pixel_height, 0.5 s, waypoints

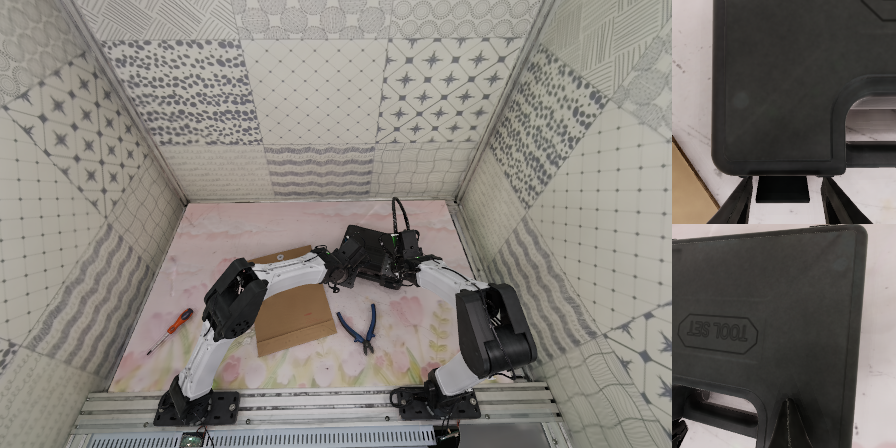R 183 796 481, -8 85 53, 96 21 -19, 0. L 23 828 470, 14 89 44, 95 0 -32, 50. Camera 874, 0 77 64, 100 0 0

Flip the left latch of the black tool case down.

R393271069495500499500 L343274047501499499494
